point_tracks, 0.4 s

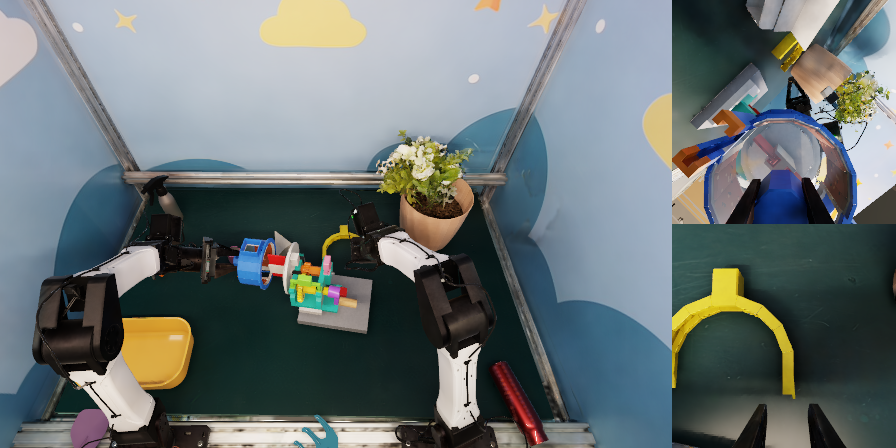R 90 80 1017, -1 16 99, 100 -2 2, 32. L -242 91 897, 92 5 40, 10 -99 -10, 30. Camera 898, 0 -63 -77
0: (372.6, 248.2, 0.899)
1: (358.6, 252.4, 1.017)
2: (376.8, 252.0, 1.018)
10: (187.9, 259.6, 0.849)
11: (240.4, 250.5, 0.894)
12: (238.9, 269.9, 0.899)

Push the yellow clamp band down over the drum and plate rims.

0: (372.6, 248.2, 0.899)
1: (358.8, 252.4, 1.017)
2: (376.7, 252.0, 1.018)
10: (187.4, 260.8, 0.842)
11: (239.8, 257.5, 0.890)
12: (239.2, 265.3, 0.892)
